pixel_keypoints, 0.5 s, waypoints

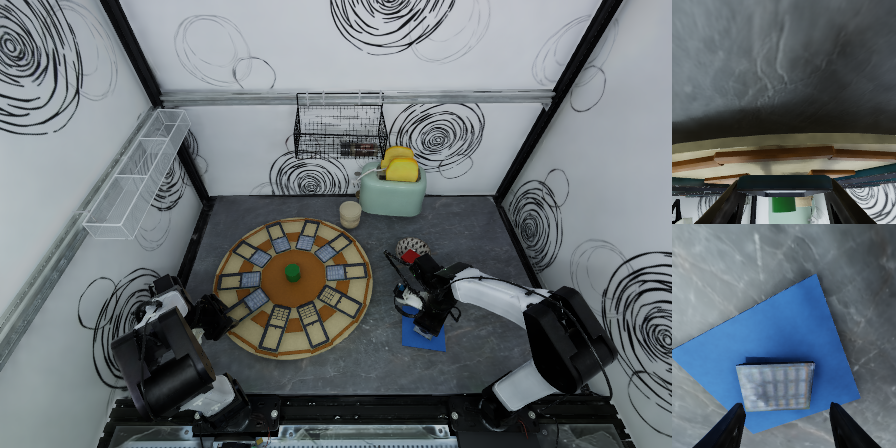R 261 274 871, 3 62 78, 57 -65 50, 62. L -301 262 871, 36 27 89, -66 -61 45, 54. Camera 885, 0 -64 -77

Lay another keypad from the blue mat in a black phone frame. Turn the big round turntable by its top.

R601619501584667495597629503 L362638499389626497400650502
